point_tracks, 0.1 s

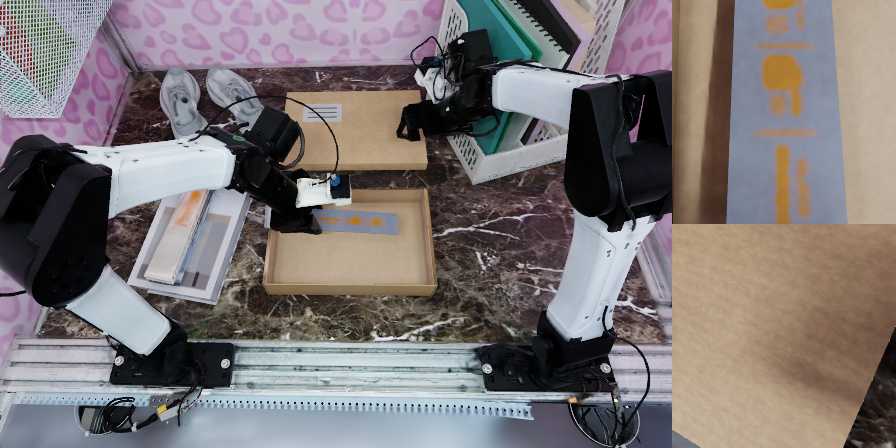R 172 -191 822, -36 9 93, 90 -20 37, 89. L -37 -10 748, 52 38 76, -1 90 -44, 44. Camera 713, -4 -49 -87
0: (458.5, 109.2, 0.711)
1: (397.8, 133.1, 0.802)
2: (442.0, 126.9, 0.843)
10: (274.5, 189.5, 0.657)
11: (315.4, 234.2, 0.734)
12: (316.5, 203.3, 0.762)

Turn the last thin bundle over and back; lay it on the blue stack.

0: (458.4, 109.2, 0.711)
1: (397.7, 133.2, 0.802)
2: (442.1, 127.0, 0.843)
10: (255.8, 180.3, 0.618)
11: (307.6, 222.2, 0.694)
12: (308.0, 192.3, 0.717)
